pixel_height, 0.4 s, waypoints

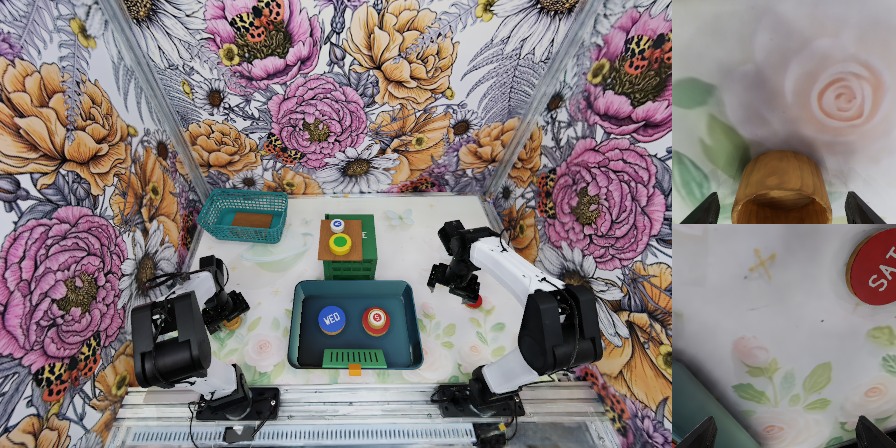R 307 782 386, 2 100 -4, 90 -4 -44, 82. L -325 863 346, 0 100 0, 78 0 63, 75. Camera 886, -1 77 64, 100 2 0

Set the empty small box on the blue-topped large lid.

R476290076504499503501 L232321023500500500501
